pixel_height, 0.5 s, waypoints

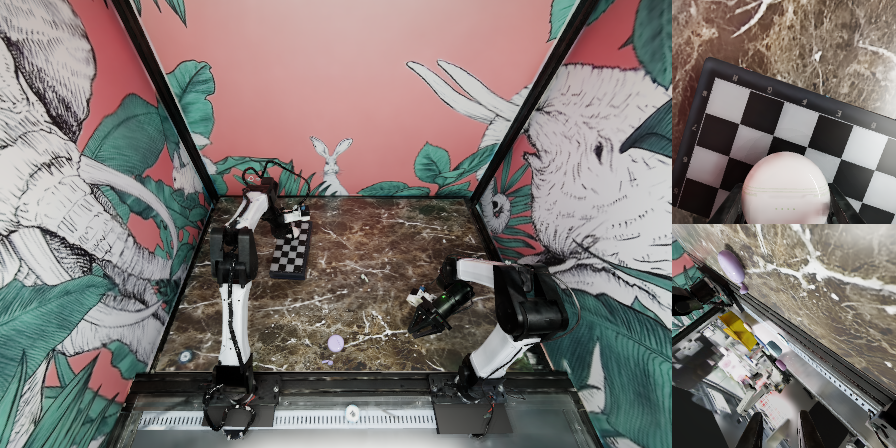R 228 783 251, -74 47 -48, 63 72 -27, 21. L -163 808 618, 35 93 12, 26 2 -96, 49. Camera 880, 1 77 63, 100 -1 0

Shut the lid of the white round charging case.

R414331097500500500499 L290236054496499499458
